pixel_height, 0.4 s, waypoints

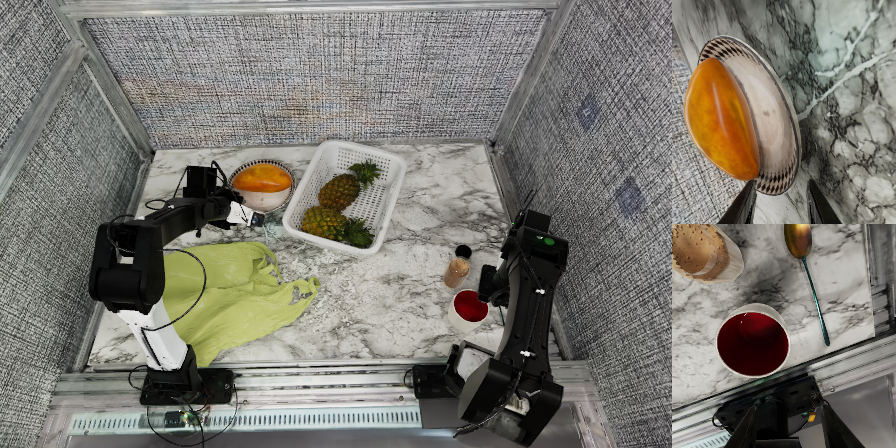R 331 791 320, 8 100 3, 94 -7 -33, 44. L -276 878 632, 27 77 58, -28 64 -71, 35. Camera 961, -1 84 55, 100 1 0

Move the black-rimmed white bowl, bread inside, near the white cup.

R496301171500500500501 L237209072496500505499
